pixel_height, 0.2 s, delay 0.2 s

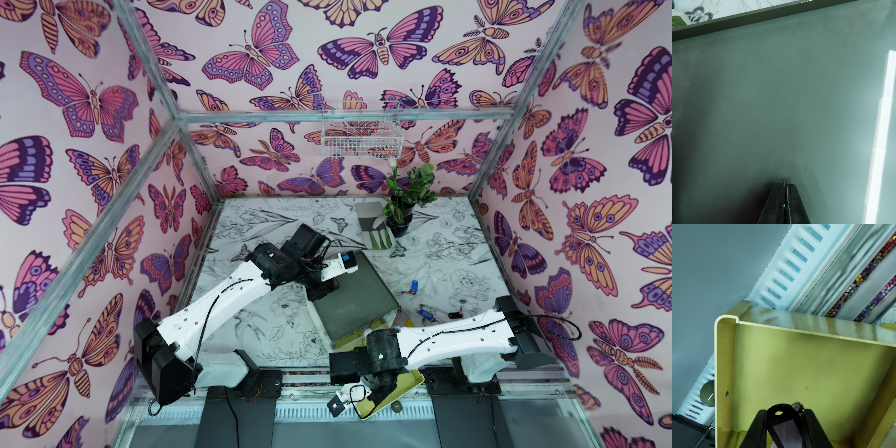R 74 786 131, -3 100 -4, -59 1 80, 24. L -8 679 346, 57 81 14, 23 0 -97, 0. Camera 902, -1 77 64, 100 1 0

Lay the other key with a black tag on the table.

R400381207499537506496 L335286219499500502500
